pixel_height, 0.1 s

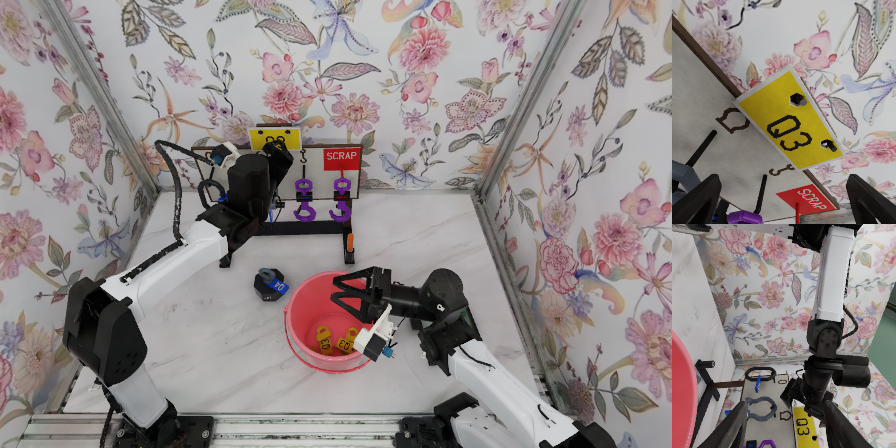R 11 577 322, -99 -7 14, 7 -100 3, 55. L -147 519 626, 3 14 99, 54 -83 10, 93. Camera 880, 1 77 64, 100 -1 0

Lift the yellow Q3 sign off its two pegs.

R340289303500501500501 L273155365506495473501
